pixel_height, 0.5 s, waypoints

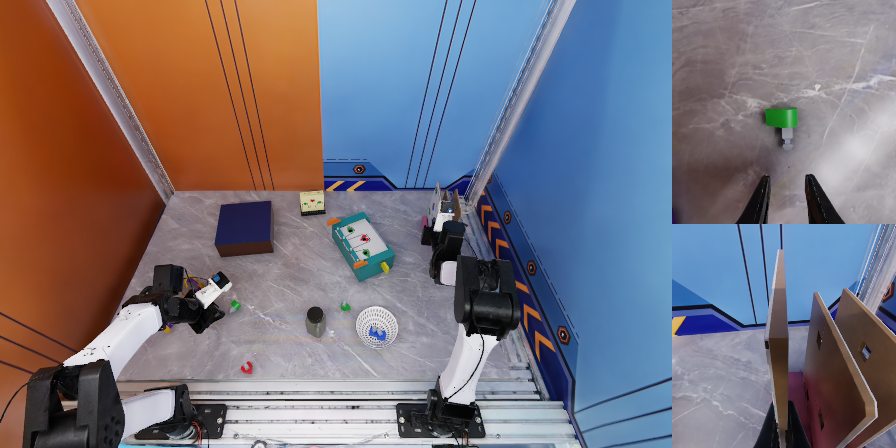R 318 758 662, 11 26 96, 99 0 -11, 5. L -329 825 387, 33 86 38, 74 1 -68, 25. Camera 879, 0 76 65, 100 0 0

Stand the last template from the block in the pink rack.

R435222115500499500495 L224310031503498502499
